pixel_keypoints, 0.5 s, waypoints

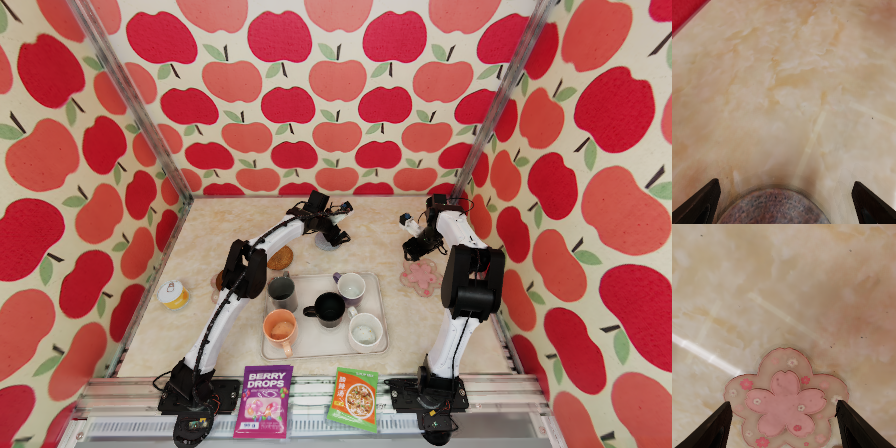R 270 97 947, -14 50 86, 84 -41 37, 77. L 24 25 1055, 64 22 74, 44 69 -58, 92. Camera 868, 1 -64 -77

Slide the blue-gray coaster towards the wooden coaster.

R594518501567553498590532502 L483507524511532521499501520
